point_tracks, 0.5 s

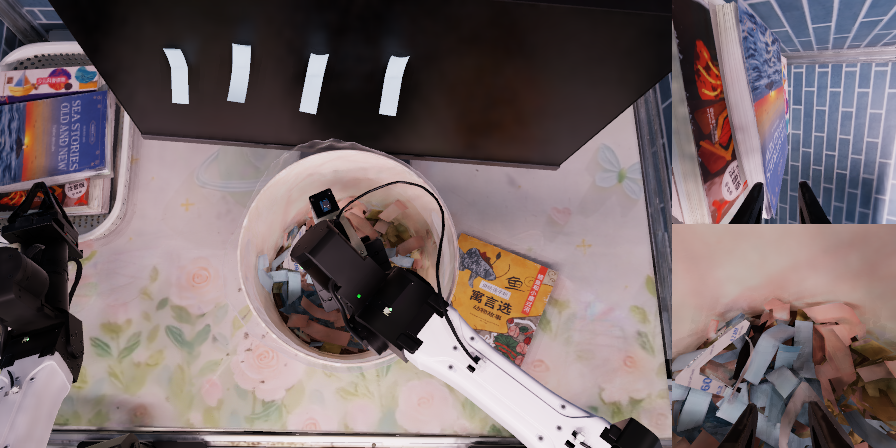R 6 48 788, -18 -21 96, 92 -39 9, 35. L -420 -41 797, -26 -82 50, -3 -51 -86, 23. Camera 938, 0 -25 -97
0: (359.1, 283.8, 0.673)
1: (322.5, 265.0, 0.786)
2: (358.1, 249.7, 0.791)
10: (44.6, 267.6, 0.737)
11: (37.3, 187.1, 0.779)
12: (51.8, 203.8, 0.816)

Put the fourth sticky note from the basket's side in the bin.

0: (364.8, 289.1, 0.561)
1: (321.9, 239.0, 0.664)
2: (366.7, 226.8, 0.666)
10: (44.7, 267.7, 0.737)
11: (37.1, 187.0, 0.778)
12: (52.0, 203.9, 0.816)
